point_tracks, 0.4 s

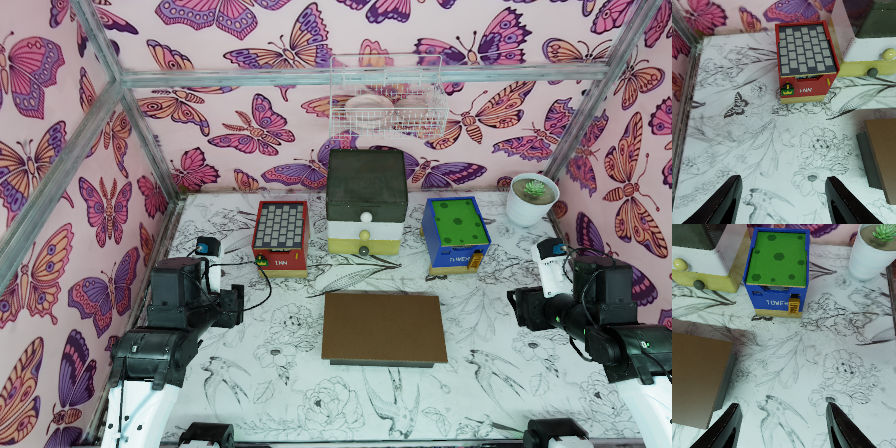R 357 131 731, -10 -10 99, 99 -12 8, 61. L -211 124 730, 7 -15 99, 100 8 -6, 59. Camera 906, -1 -64 -77
0: (572.5, 315.4, 0.612)
1: (507.2, 297.2, 0.728)
2: (548.3, 291.5, 0.734)
10: (195.6, 315.0, 0.612)
11: (243.7, 292.3, 0.728)
12: (201.9, 288.6, 0.733)

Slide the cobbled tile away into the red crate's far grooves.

0: (572.4, 315.4, 0.612)
1: (507.3, 297.3, 0.728)
2: (548.2, 291.6, 0.734)
10: (197.0, 322.5, 0.612)
11: (246.0, 302.5, 0.728)
12: (204.2, 298.2, 0.734)
